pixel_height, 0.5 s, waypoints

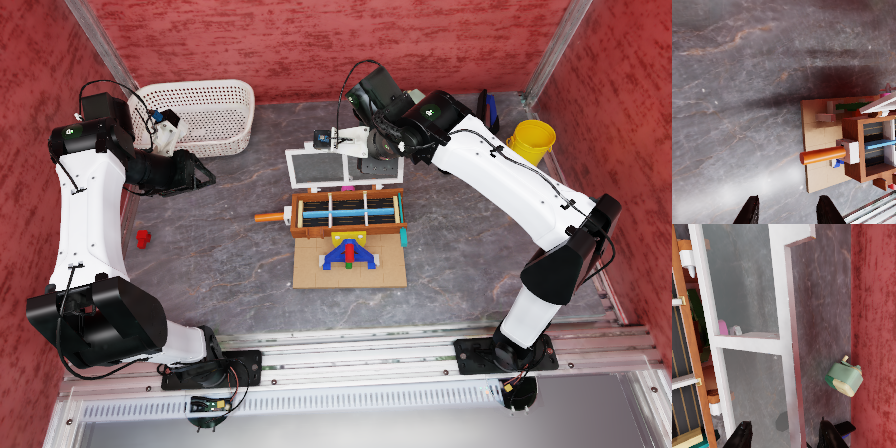R 47 568 483, -21 80 56, 6 -56 82, 35. L -271 589 428, 42 82 39, 90 -42 -8, 33. Camera 831, -2 87 49, 100 2 0

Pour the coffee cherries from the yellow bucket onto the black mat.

R390132294479560551499 L202181243500500500501
